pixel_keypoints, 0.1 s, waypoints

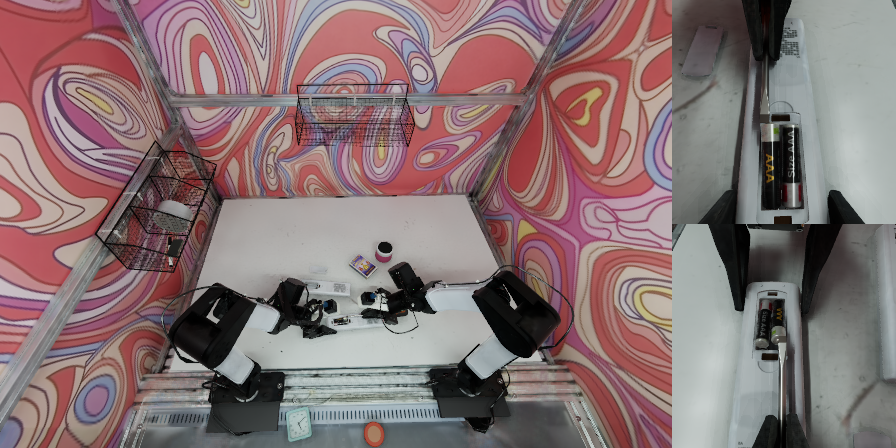R 93 285 871, -77 46 44, -10 -77 63, 4. L -13 314 875, 81 34 48, 7 76 -65, 50. Camera 891, -1 -64 -77

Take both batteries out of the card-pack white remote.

R563614501531639500530632493 L463637500497654515495640485
